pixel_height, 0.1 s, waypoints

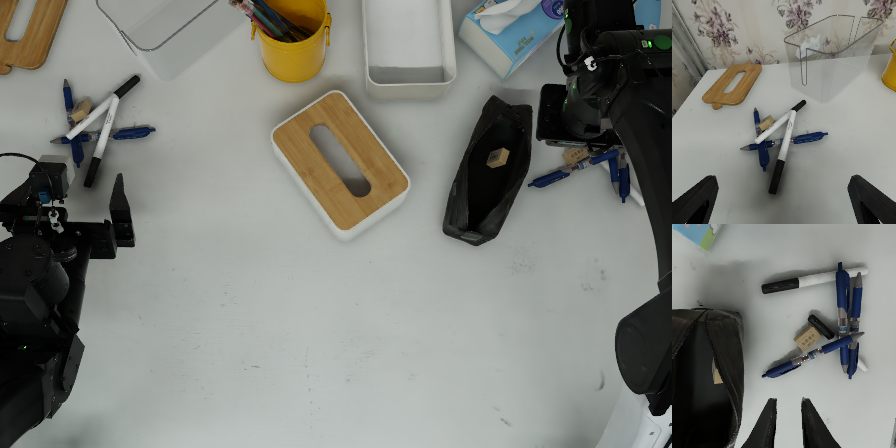R 312 758 296, 18 98 10, 97 -17 -15, 16. L -298 761 230, -5 37 93, 99 13 0, 89. Camera 868, 2 97 23, 100 -2 0

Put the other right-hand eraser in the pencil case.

R577132107504529508499 L078183107
